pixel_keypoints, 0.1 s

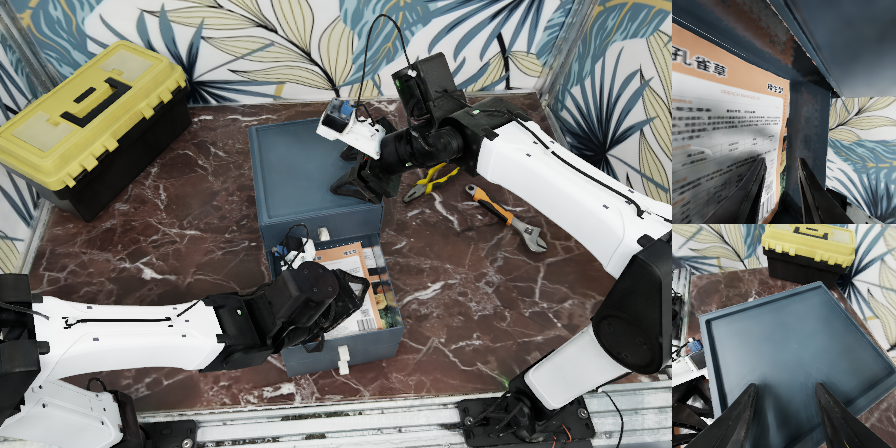R 12 -79 700, -72 18 67, 24 -84 48, 63. L 30 104 725, 60 -16 78, 58 -59 -56, 31. Camera 777, 0 -55 -83

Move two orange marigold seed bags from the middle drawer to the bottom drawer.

R572405523507475527519417526 L466624458528587471499611474
